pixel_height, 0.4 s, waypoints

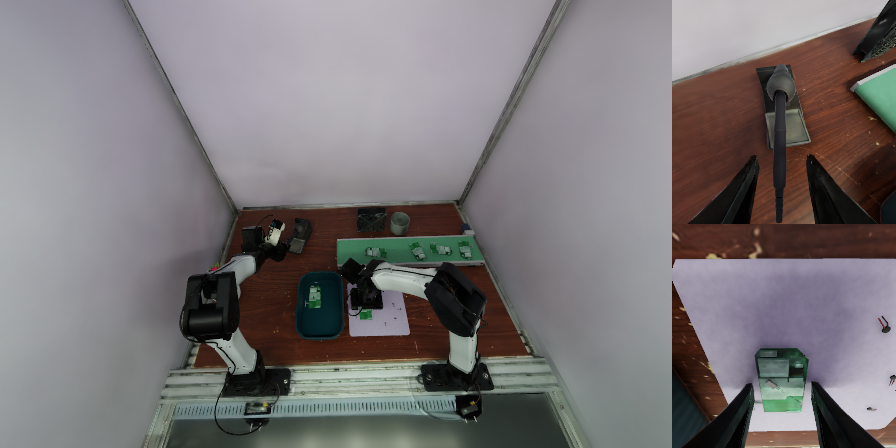R 78 881 335, 0 100 -1, 100 0 1, 54. L -243 797 560, 32 64 70, 91 1 -42, 47. Camera 898, -3 77 64, 100 3 0

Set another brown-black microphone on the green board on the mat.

R368305038501500500497 L283245101499500500501
